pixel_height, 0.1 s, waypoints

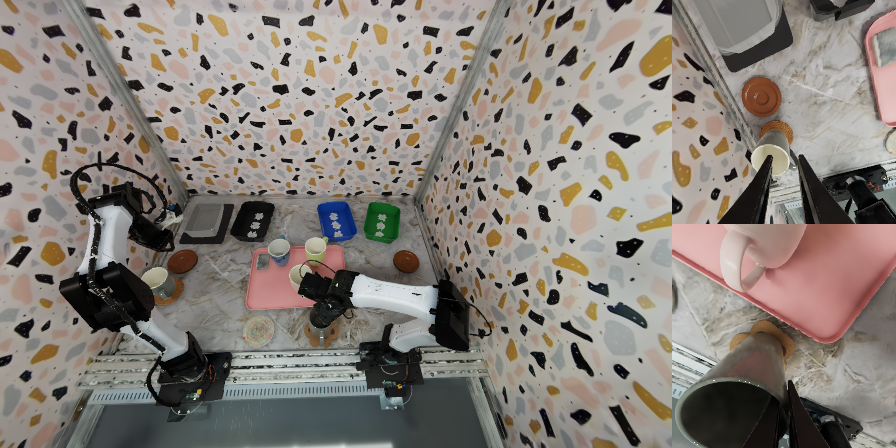R 25 788 296, -6 98 17, 82 -5 57, 7. L -514 688 458, 3 98 19, 94 4 -33, 26. Camera 891, 4 76 64, 100 -5 0

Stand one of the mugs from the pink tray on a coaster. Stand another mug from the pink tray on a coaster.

R331311099498500499493 L194242224498503501508
